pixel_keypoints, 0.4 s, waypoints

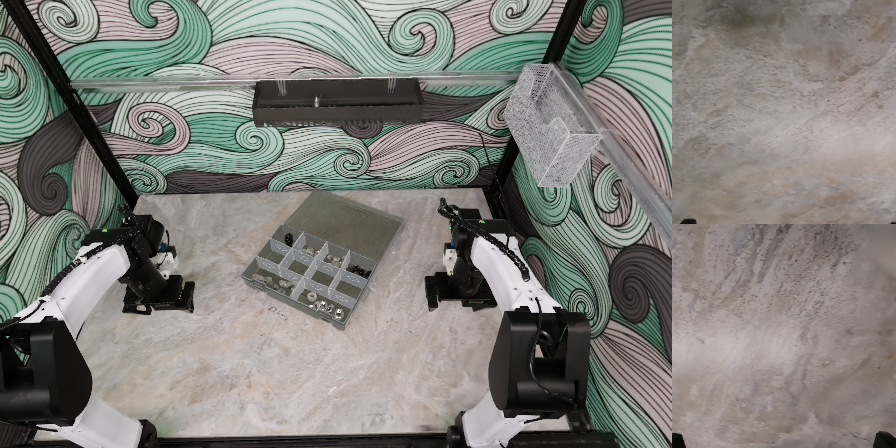R 255 180 844, 1 65 76, 100 0 -2, 92. L -367 188 852, 3 63 78, 100 -5 0, 92. Camera 881, -2 -65 -76

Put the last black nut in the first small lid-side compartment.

R629578499590622500642623499 L309592493358633492303638489
